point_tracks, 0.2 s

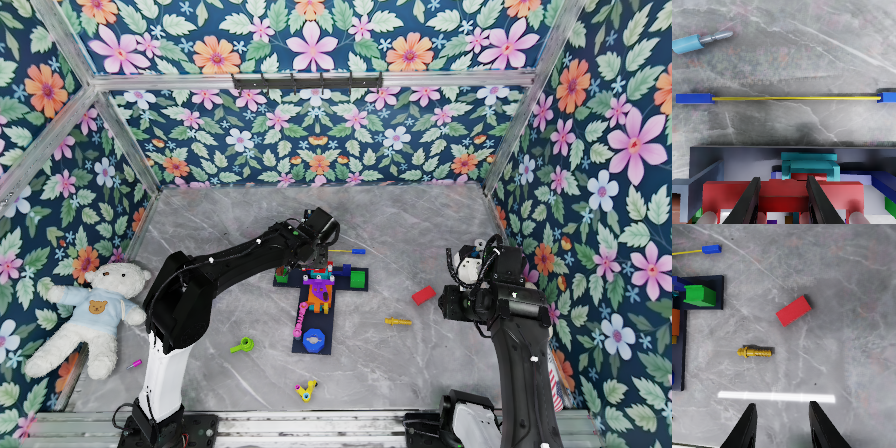R 248 171 759, -17 19 97, 98 13 14, 37. L -68 90 956, 3 17 98, 100 5 -4, 33. Camera 883, -1 -62 -78
0: (482.0, 304.8, 0.643)
1: (438.1, 301.9, 0.754)
2: (462.8, 304.4, 0.763)
10: (305.7, 253.1, 0.838)
11: (320.6, 257.7, 0.955)
12: (301.2, 256.6, 0.957)

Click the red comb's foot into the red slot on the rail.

0: (481.8, 304.7, 0.643)
1: (437.8, 301.9, 0.754)
2: (462.7, 304.4, 0.763)
10: (305.3, 253.2, 0.839)
11: (318.5, 257.6, 0.956)
12: (303.0, 256.8, 0.958)
